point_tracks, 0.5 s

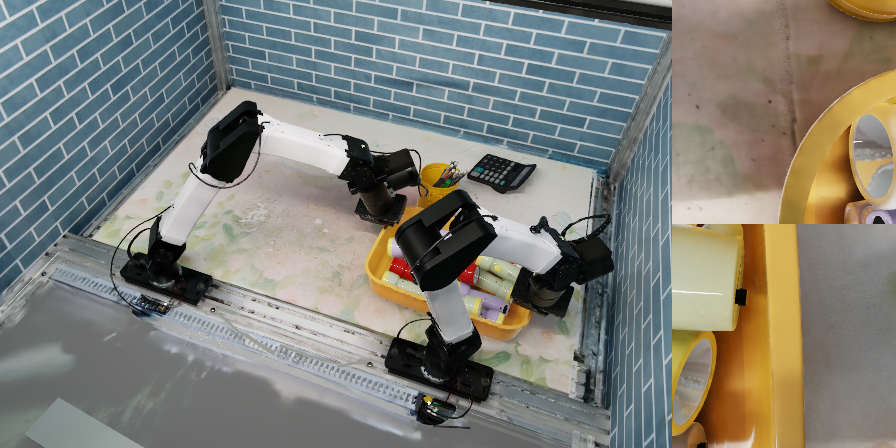R 395 160 1138, 13 38 92, 89 37 -28, 8. L 122 -5 1289, 31 42 85, 88 20 -42, 8. Camera 992, 0 -70 -72
0: (545.9, 287.3, 1.028)
1: (526.5, 301.0, 1.142)
2: (540.3, 306.6, 1.134)
10: (376.3, 197.4, 1.187)
11: (395.4, 222.9, 1.283)
12: (384.0, 220.5, 1.295)

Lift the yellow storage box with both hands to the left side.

0: (551.5, 274.1, 1.001)
1: (532.9, 290.5, 1.114)
2: (543.1, 294.3, 1.108)
10: (376.1, 184.8, 1.161)
11: (393.7, 212.0, 1.258)
12: (385.3, 210.3, 1.267)
